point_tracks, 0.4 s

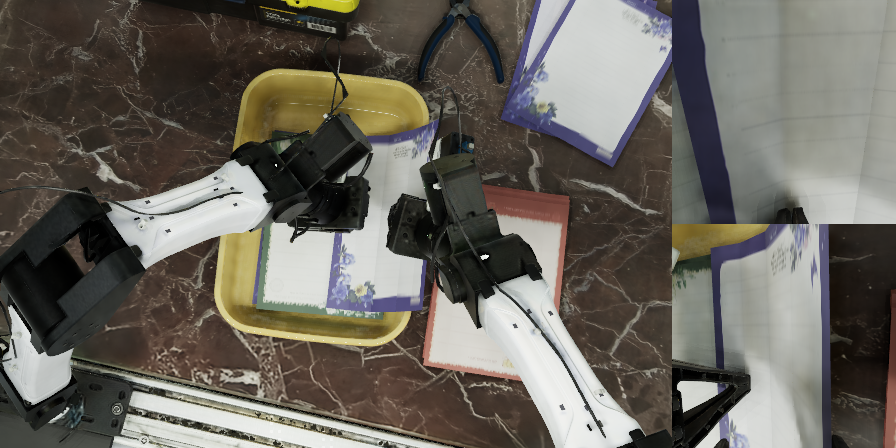R 93 -6 1005, -28 -21 94, 93 19 32, 46. L 27 -9 1080, 46 21 86, 88 2 -48, 0. Camera 1078, 0 -21 -98
0: (450.6, 240.8, 0.893)
1: (386.8, 213.7, 0.995)
2: (434.6, 224.1, 1.016)
10: (312.1, 195.6, 0.976)
11: (362.8, 217.5, 1.075)
12: (349.3, 217.3, 1.084)

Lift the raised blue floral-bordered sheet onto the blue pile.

0: (450.4, 240.8, 0.893)
1: (386.4, 213.7, 0.995)
2: (434.6, 224.2, 1.016)
10: (311.9, 203.7, 0.995)
11: (358.8, 227.6, 1.095)
12: (345.4, 227.5, 1.104)
